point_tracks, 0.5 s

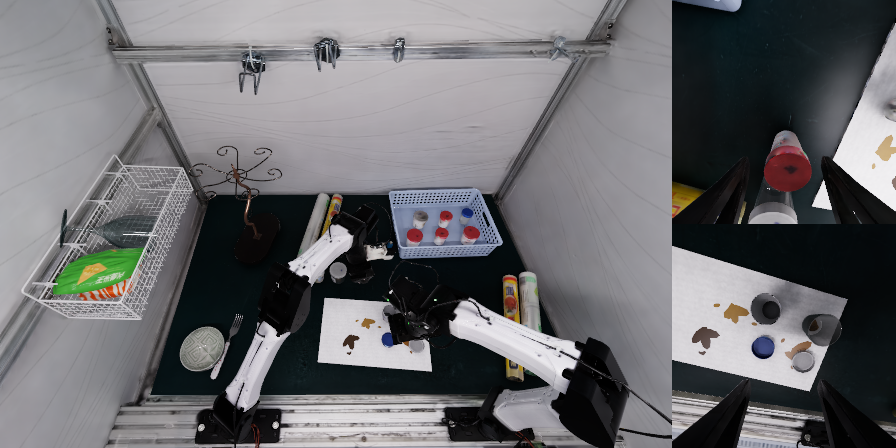R 188 276 806, -3 46 89, 98 -15 10, 68. L 80 144 968, 23 58 78, 18 76 -62, 75. Camera 905, -1 -62 -78
0: (420.6, 321.9, 0.699)
1: (391.8, 333.0, 0.801)
2: (424.2, 326.8, 0.810)
10: (354.5, 250.4, 0.874)
11: (365.2, 283.5, 0.939)
12: (358.3, 257.4, 0.998)

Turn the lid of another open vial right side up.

0: (401.3, 323.2, 0.711)
1: (375.9, 332.2, 0.816)
2: (409.6, 331.7, 0.817)
10: (354.3, 245.5, 0.851)
11: (365.9, 279.1, 0.917)
12: (358.7, 252.4, 0.975)
